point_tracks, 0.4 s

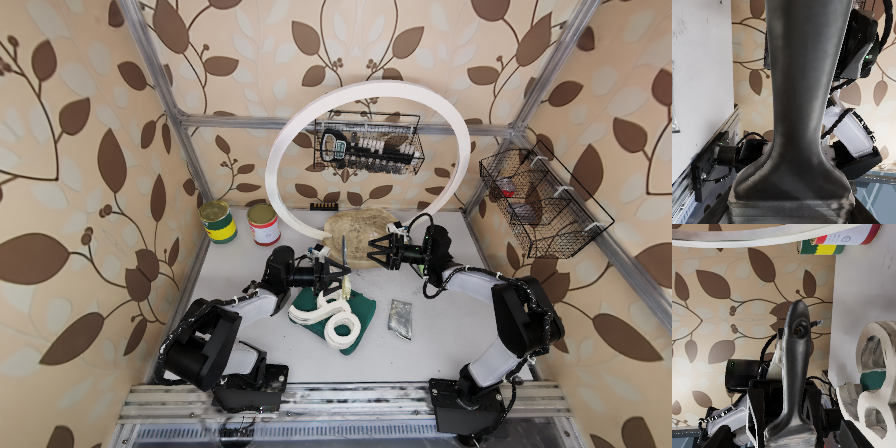R 109 78 836, -99 -10 12, 2 66 75, 59. L 25 151 782, 100 3 9, 8 -72 -68, 56. Camera 909, 4 -66 -75
0: (412.7, 254.3, 0.822)
1: (373.2, 241.6, 0.807)
2: (371.2, 257.1, 0.866)
10: (302.3, 276.9, 0.771)
11: (346.4, 269.2, 0.756)
12: (343.6, 285.0, 0.808)

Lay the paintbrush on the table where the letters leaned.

0: (436.3, 266.5, 0.788)
1: (393.7, 250.5, 0.812)
2: (397.2, 262.1, 0.875)
10: (274.2, 276.7, 0.788)
11: (314.0, 260.7, 0.832)
12: (310.8, 278.9, 0.863)
